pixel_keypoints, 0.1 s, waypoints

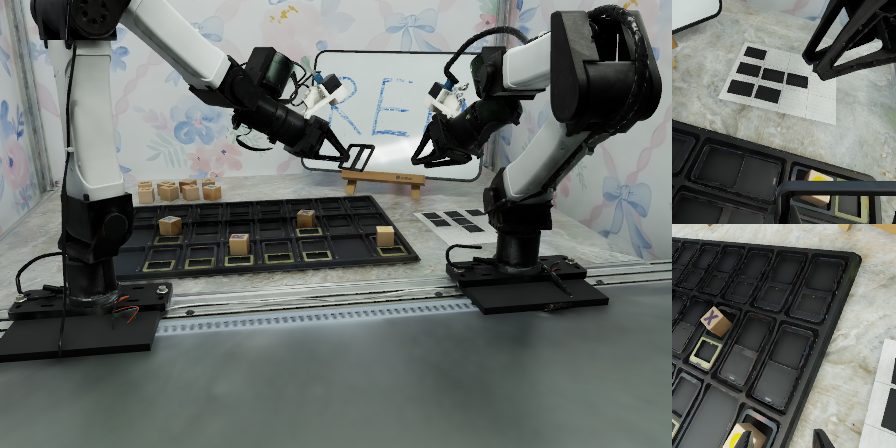R 159 -115 1036, -61 42 67, 78 13 62, 31. L 10 -121 1017, 84 39 39, 36 15 -92, 5. Camera 373, 0 -95 -32

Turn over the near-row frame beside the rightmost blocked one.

R645359538605440531631445518 L471354499508438508503436502
